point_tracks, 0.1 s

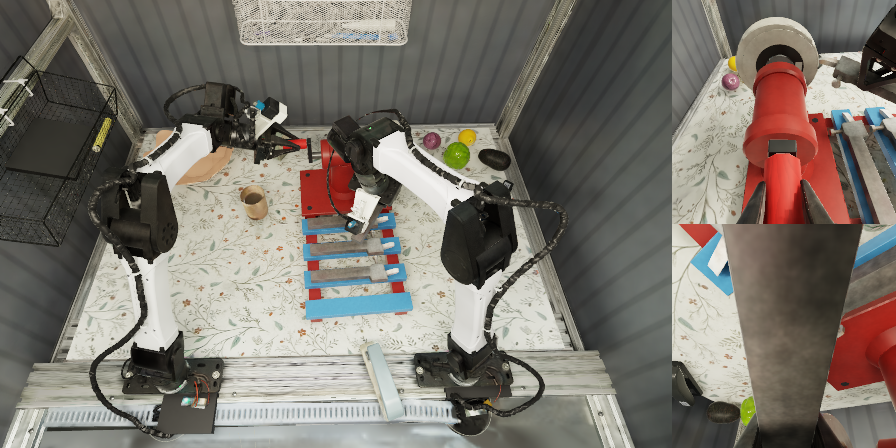R 104 -61 875, 25 28 93, -84 -41 35, 24. L -98 -187 890, 94 8 33, 9 88 -47, 22. Camera 863, -1 -54 -84
0: (372.8, 176.6, 0.764)
1: (389.9, 201.1, 0.868)
2: (372.9, 193.7, 0.883)
10: (241.6, 135.9, 0.851)
11: (294.4, 151.0, 0.880)
12: (293.8, 137.0, 0.900)

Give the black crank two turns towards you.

0: (372.8, 176.6, 0.764)
1: (385.2, 199.0, 0.872)
2: (377.5, 195.7, 0.879)
10: (241.4, 135.7, 0.851)
11: (294.2, 147.0, 0.885)
12: (293.9, 140.3, 0.894)
